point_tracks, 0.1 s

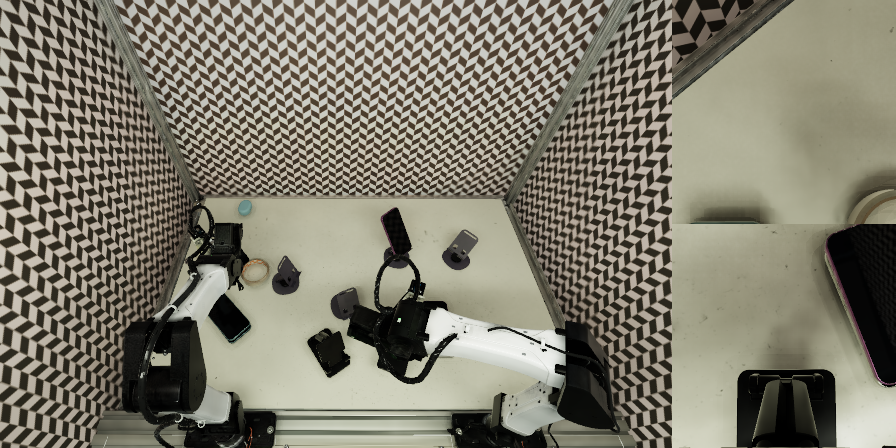R 157 243 775, 21 15 97, 93 28 -24, 68. L -327 111 901, -49 8 87, 71 -54 45, 93. Camera 905, 0 -63 -78
0: (402.5, 337.1, 0.659)
1: (385.0, 321.5, 0.786)
2: (422.0, 335.0, 0.764)
10: (223.9, 266.3, 0.797)
11: (232.9, 252.8, 0.926)
12: (196.5, 277.8, 0.875)

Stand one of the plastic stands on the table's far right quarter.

0: (430.4, 316.7, 0.667)
1: (410.2, 305.4, 0.792)
2: (440.9, 315.0, 0.776)
10: (223.9, 266.3, 0.797)
11: (233.1, 252.7, 0.926)
12: (196.4, 277.8, 0.875)
